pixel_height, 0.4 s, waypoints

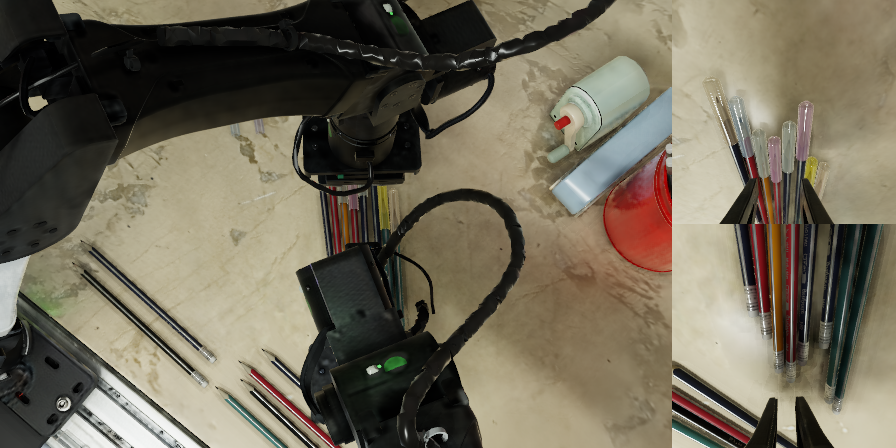R 29 728 28, -4 100 8, 100 3 5, 15. L 24 716 220, -1 100 -9, 100 1 4, 29. Camera 756, 0 97 23, 100 0 0

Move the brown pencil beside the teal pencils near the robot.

R366374016500501500499 L358175040500500500501
